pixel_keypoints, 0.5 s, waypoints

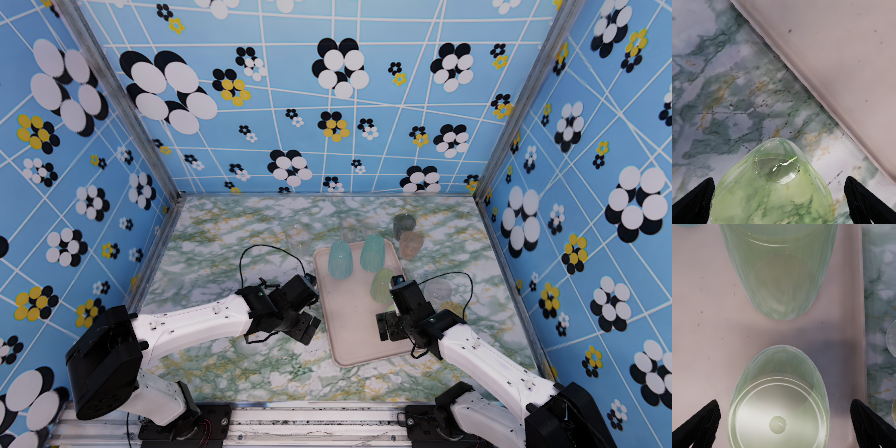R 166 256 842, -9 20 98, 98 -17 12, 91. L -99 252 830, 18 34 92, 87 38 -31, 91. Camera 876, -1 -63 -77

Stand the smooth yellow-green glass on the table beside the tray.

R585619446545620453590607456 L447640515479658514446632512
